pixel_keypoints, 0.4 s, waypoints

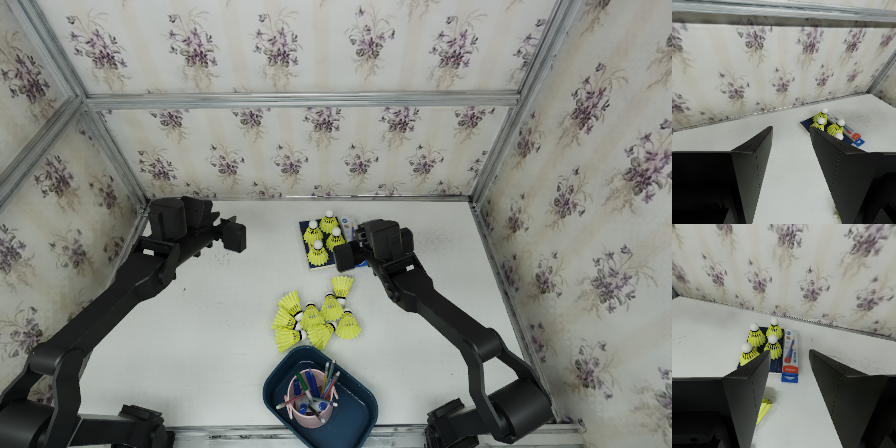R 71 35 867, -24 -36 90, 96 -24 16, 41. L -262 -15 821, 30 -40 86, 95 22 -22, 41. Camera 889, 1 -64 -77

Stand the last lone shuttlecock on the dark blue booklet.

done
